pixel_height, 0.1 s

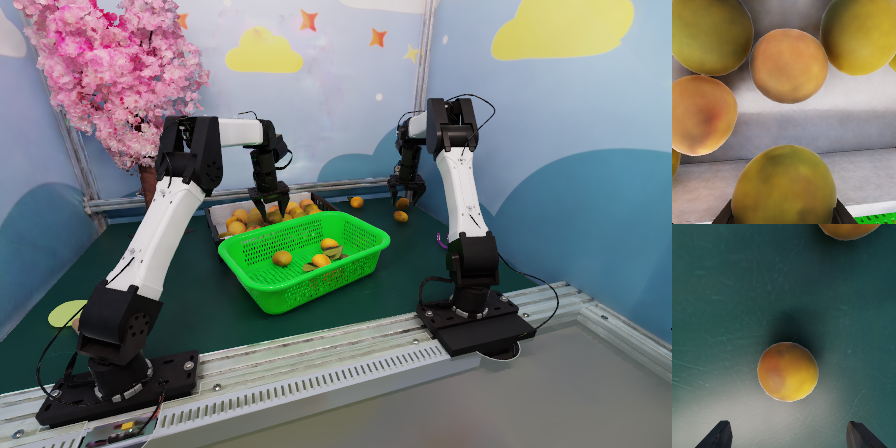R 231 351 981, -1 98 18, 100 0 7, 63. L -181 335 813, 5 99 14, 89 -11 45, 48. Camera 432, 0 40 91, 100 0 0

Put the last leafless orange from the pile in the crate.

R402212040500500500501 L274223072499500501494
